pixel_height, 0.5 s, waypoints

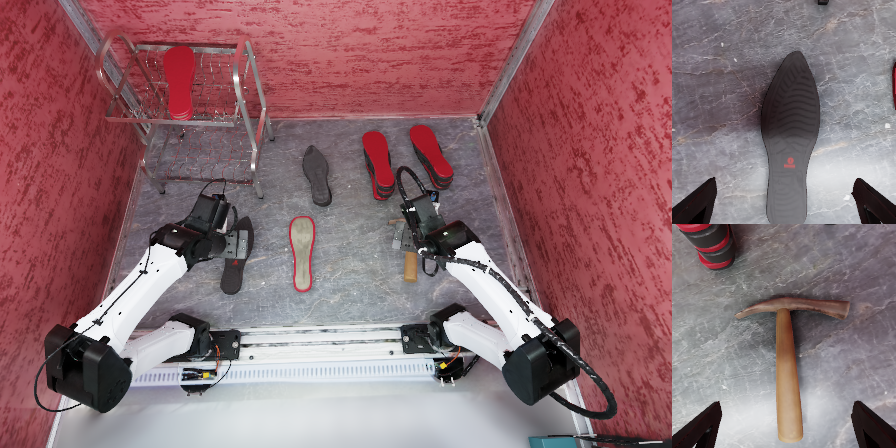R 221 824 385, 9 87 48, 98 -1 -18, 94. L -277 837 374, -2 91 42, 100 3 -3, 94. Camera 955, 1 89 46, 100 -1 0

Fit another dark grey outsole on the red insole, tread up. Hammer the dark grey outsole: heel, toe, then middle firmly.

R420238132500500500501 L226243118501503496501
